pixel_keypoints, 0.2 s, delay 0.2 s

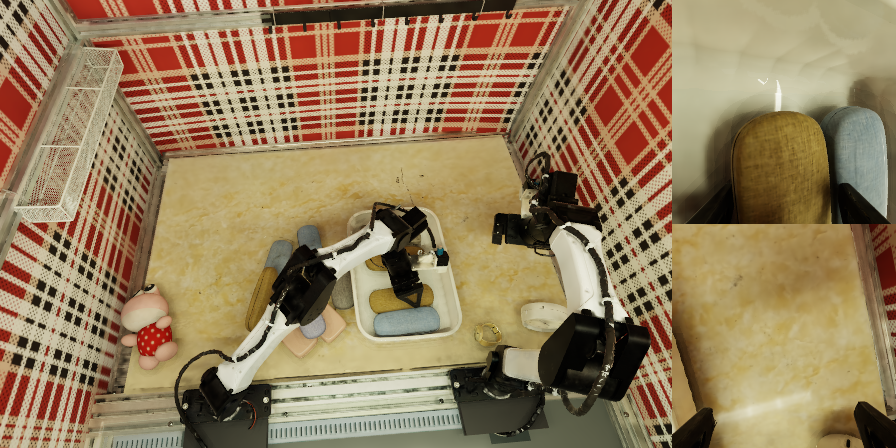R 424 26 913, 8 13 99, 99 12 -10, 92. L 193 177 986, 40 78 48, 6 51 -86, 69. Camera 977, -2 -51 -86

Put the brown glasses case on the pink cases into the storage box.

R701508500655512500704521500 L558539474579608479571577474
